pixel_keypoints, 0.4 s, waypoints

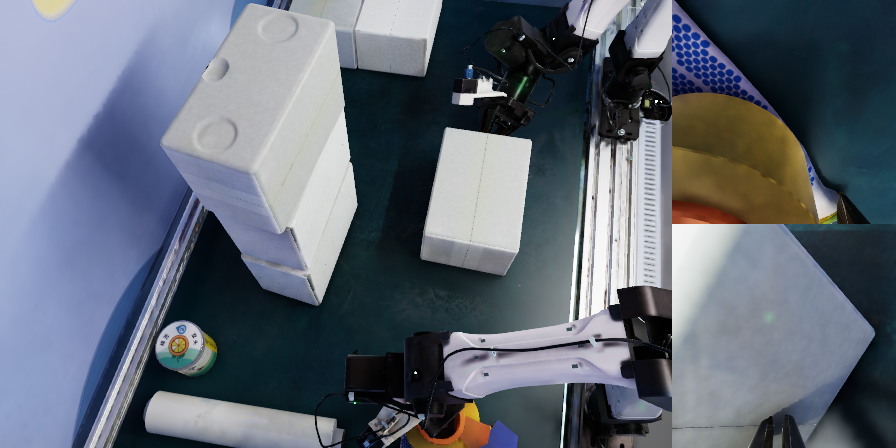R 285 -150 977, -44 89 16, -27 -30 92, 4. L 132 272 797, 11 44 89, -65 -65 40, 60. Camera 896, -10 -43 -90

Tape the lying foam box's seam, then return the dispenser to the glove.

R679296500653384497644381502 L588744501567733500602789502
